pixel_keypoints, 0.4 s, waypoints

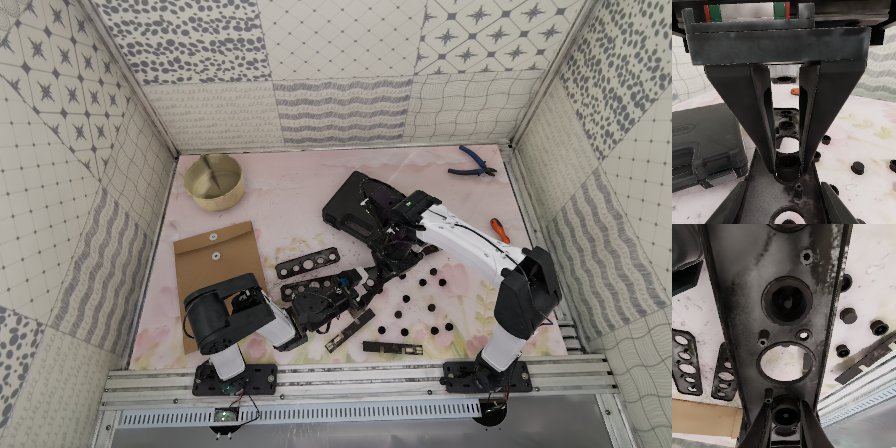R 118 115 905, -17 61 77, 57 70 -43, 20. L 87 137 909, 82 -45 35, 56 72 -40, 49. Camera 977, -2 -51 -86

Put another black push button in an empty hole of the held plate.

R563528499541557502555582496 L495621499541593504530572494
